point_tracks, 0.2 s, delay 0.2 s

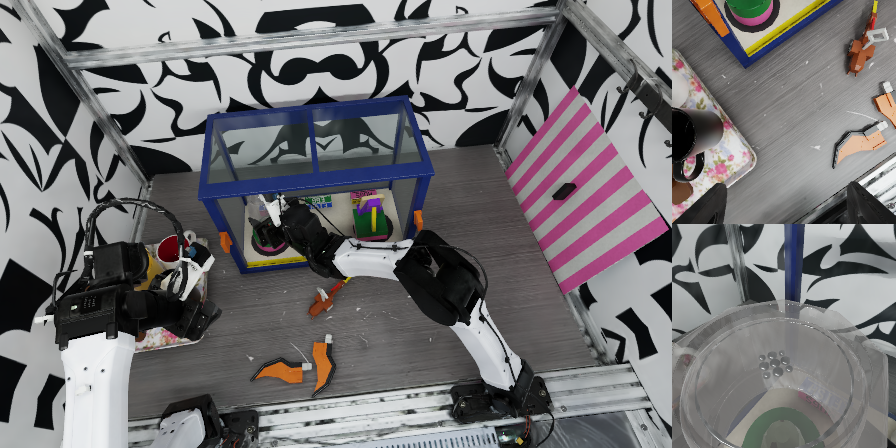R -171 -30 904, -66 -43 61, 72 -59 37, 81. L -258 152 700, 25 15 96, 88 39 -29, 75. Camera 889, -3 -56 -83
0: (295.3, 234.0, 0.831)
1: (249.3, 224.1, 0.886)
2: (282.1, 200.2, 0.923)
10: (153.6, 309.0, 0.585)
11: (219.0, 315.9, 0.687)
12: (180.1, 293.4, 0.714)

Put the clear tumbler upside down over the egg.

0: (292.6, 237.8, 0.863)
1: (255.3, 223.7, 0.927)
2: (274.2, 209.8, 0.949)
10: (153.6, 309.0, 0.585)
11: (219.1, 316.0, 0.687)
12: (180.0, 293.4, 0.714)
